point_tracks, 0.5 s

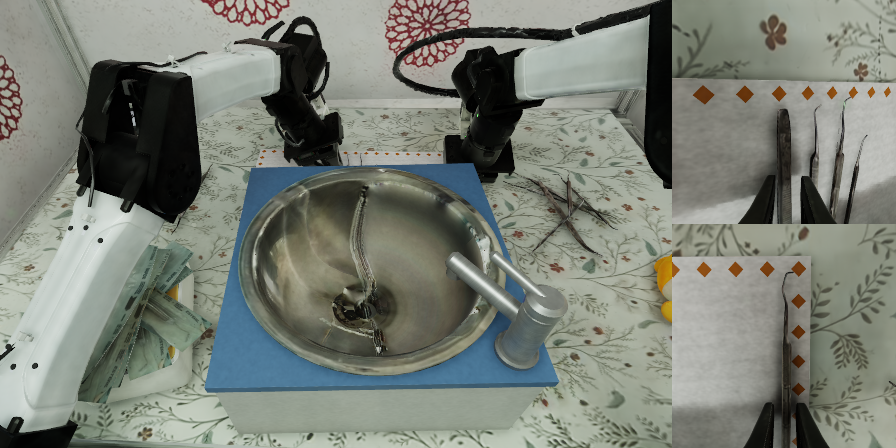R 225 -73 716, 4 42 90, 100 4 -6, 16. L -5 -106 752, 42 48 77, 91 -26 -34, 17. Camera 486, -2 -70 -72
0: (485.0, 139.9, 0.608)
1: (454.9, 181.5, 0.718)
2: (475.9, 182.2, 0.715)
10: (301.3, 121.7, 0.660)
11: (342.5, 162.8, 0.746)
12: (324.1, 169.0, 0.758)

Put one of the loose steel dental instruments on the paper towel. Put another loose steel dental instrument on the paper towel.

0: (500.1, 105.5, 0.567)
1: (466.5, 155.7, 0.677)
2: (488.4, 156.5, 0.674)
10: (282.0, 89.1, 0.609)
11: (325.4, 139.5, 0.696)
12: (306.1, 145.8, 0.707)
